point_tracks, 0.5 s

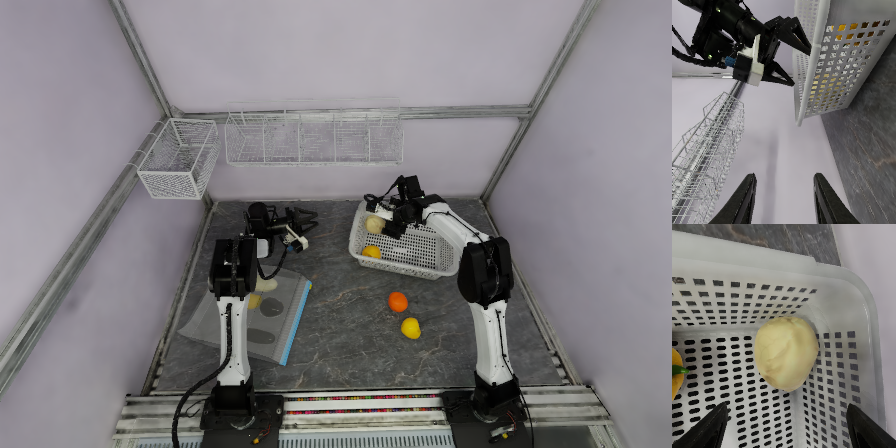R 178 -9 1024, -32 17 93, 29 -92 26, 87. L -75 -15 988, 97 -19 16, 0 65 76, 43. Camera 886, 0 -64 -77
0: (405.4, 214.7, 0.912)
1: (383.1, 235.7, 1.010)
2: (390.6, 207.6, 1.038)
10: (278.4, 226.2, 0.969)
11: (314.4, 225.4, 1.012)
12: (313.4, 213.2, 0.964)

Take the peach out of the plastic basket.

0: (401.1, 220.1, 0.913)
1: (379.9, 237.7, 1.019)
2: (388.9, 209.2, 1.037)
10: (278.4, 226.2, 0.968)
11: (314.4, 225.5, 1.012)
12: (313.4, 213.1, 0.963)
